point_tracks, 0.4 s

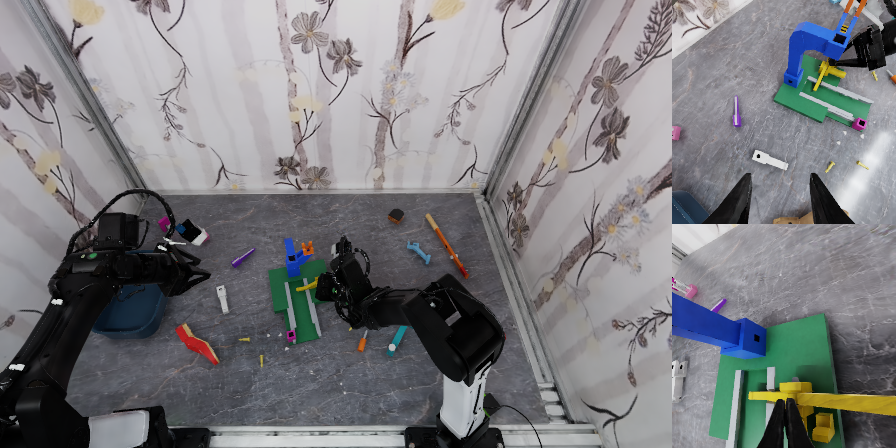R -36 150 970, -50 -9 86, 85 16 51, 0. L -301 99 811, 54 10 83, 65 58 -49, 39. Camera 903, 0 -64 -77
0: (346.0, 292.1, 0.867)
1: (318.9, 280.4, 0.965)
2: (325.5, 281.0, 0.975)
10: (146.3, 269.2, 0.711)
11: (205.7, 277.8, 0.796)
12: (193.1, 260.5, 0.825)

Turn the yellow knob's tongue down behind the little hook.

0: (351.6, 293.7, 0.864)
1: (324.0, 281.7, 0.962)
2: (330.6, 282.3, 0.973)
10: (146.3, 269.1, 0.711)
11: (205.8, 277.8, 0.796)
12: (193.0, 260.2, 0.826)
